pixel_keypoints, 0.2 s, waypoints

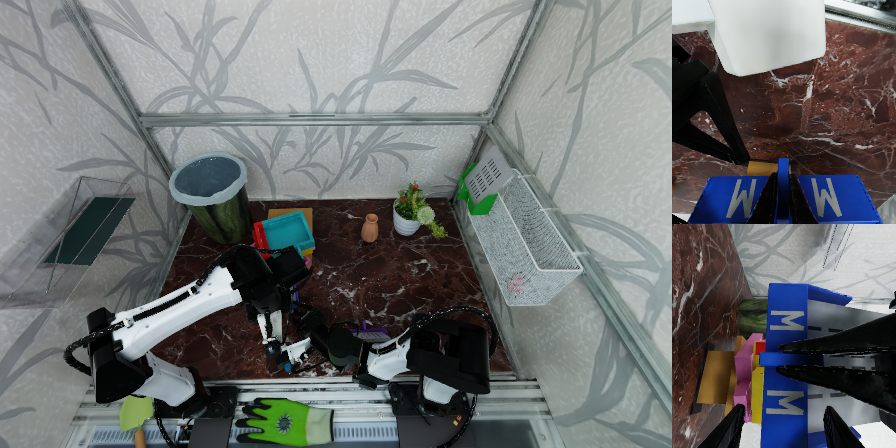R -113 221 735, -74 -52 43, 0 -64 -77, 54. L -155 227 719, -2 55 83, -98 17 -14, 8. Camera 893, 0 -64 -77

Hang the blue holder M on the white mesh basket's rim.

R485666514455627508451612517 L431609499435635500443632498
